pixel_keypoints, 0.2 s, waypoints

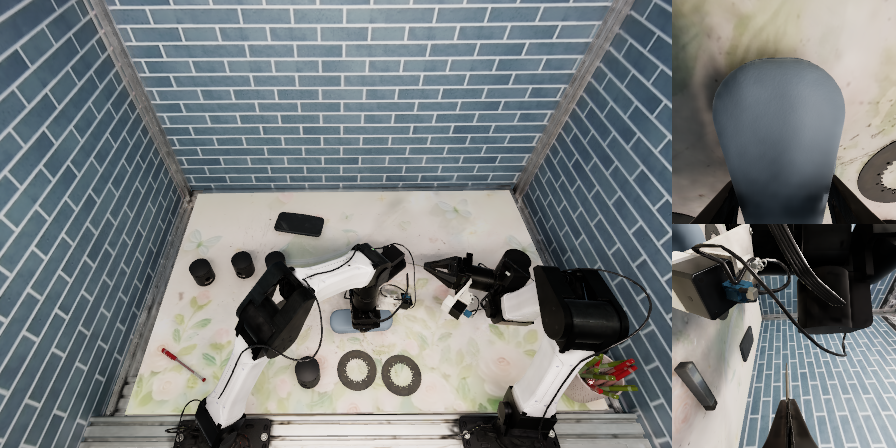R 230 105 863, -96 -21 19, -1 -65 -76, 2. L 68 242 910, -1 67 75, 6 75 -66, 61. Camera 889, 0 -64 -77

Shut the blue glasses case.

R643581500592567497594561503 L529603497529667492524611507
